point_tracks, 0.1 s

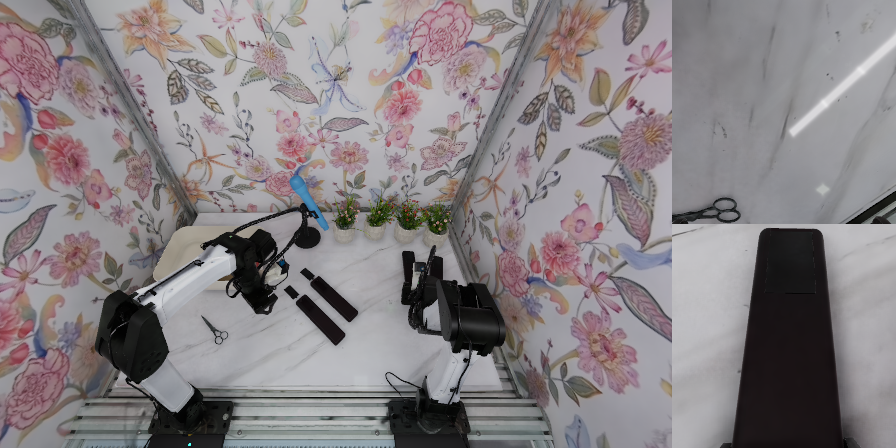R 274 219 968, 6 -21 97, 100 5 -5, 47. L -223 228 787, 4 72 69, 70 47 -53, 82. Camera 870, 0 -68 -73
0: (420.7, 301.7, 0.851)
1: (403.1, 284.6, 0.970)
2: (421.8, 285.7, 0.966)
10: (248.6, 278.1, 0.704)
11: (269.5, 313.3, 0.760)
12: (250.3, 291.4, 0.814)

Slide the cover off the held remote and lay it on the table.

0: (421.1, 300.9, 0.846)
1: (409.7, 284.6, 0.964)
2: (415.6, 285.0, 0.963)
10: (248.6, 278.1, 0.704)
11: (269.5, 313.4, 0.760)
12: (250.3, 291.4, 0.814)
